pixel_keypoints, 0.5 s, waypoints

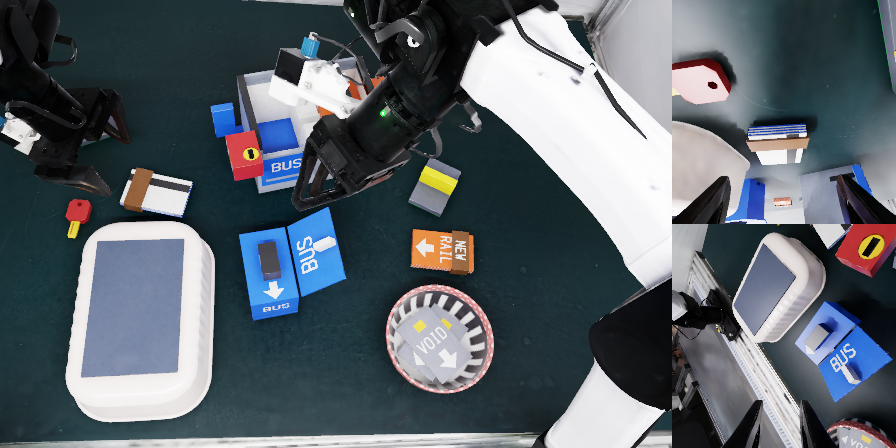R -24 -30 552, -63 55 55, 50 -26 83, 25. L -296 -81 730, 29 44 85, 19 -90 40, 75. Camera 714, 9 -43 -90

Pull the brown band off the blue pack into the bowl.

R559336498463462495490446502 L215333520295372515271465509
